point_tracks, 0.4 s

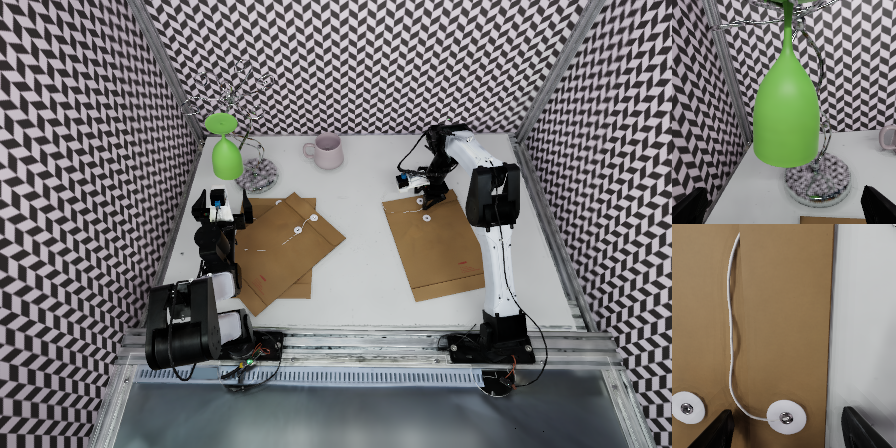R 271 -80 1081, -21 63 75, -20 -78 60, 66. L -286 -77 882, -12 -88 47, 98 -3 19, 94. Camera 895, -2 -53 -85
0: (438.3, 170.2, 0.991)
1: (426.8, 208.9, 1.055)
2: (417.3, 188.7, 1.106)
10: (223.0, 235.8, 0.825)
11: (247.4, 193.8, 0.892)
12: (201.2, 194.6, 0.871)

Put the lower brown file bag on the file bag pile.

0: (437.9, 171.9, 0.995)
1: (426.0, 209.5, 1.065)
2: (416.9, 188.3, 1.114)
10: (223.1, 235.9, 0.825)
11: (247.5, 193.8, 0.892)
12: (201.3, 194.7, 0.871)
